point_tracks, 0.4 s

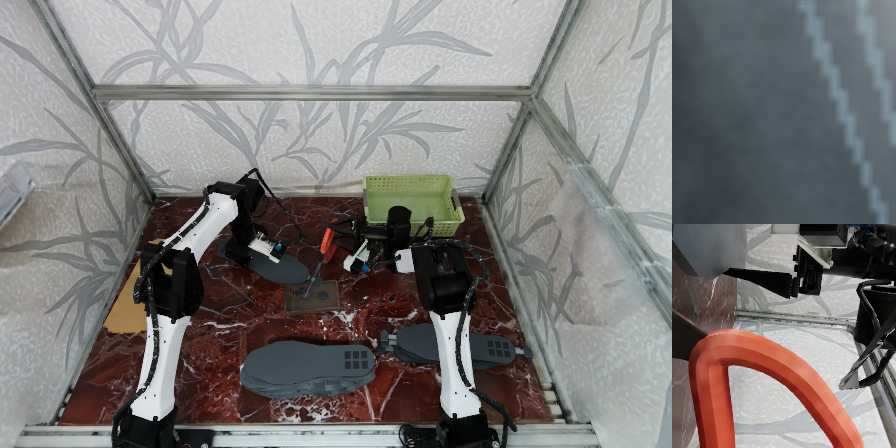R -8 24 981, -99 -9 8, -1 -57 -82, 56. L -237 90 999, 1 65 76, -37 71 -60, 65. Camera 888, 0 -64 -76
0: (376.9, 236.7, 0.972)
1: (333.4, 240.2, 1.012)
2: (332.9, 224.8, 0.950)
10: (242.5, 228.8, 0.908)
11: (243.3, 268.2, 0.974)
12: (258.9, 245.0, 1.025)

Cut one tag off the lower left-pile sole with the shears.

0: (377.1, 238.8, 0.982)
1: (334.0, 238.2, 1.008)
2: (333.8, 230.7, 0.980)
10: (243.0, 229.4, 0.910)
11: (247.5, 262.7, 0.988)
12: (255.6, 250.7, 1.015)
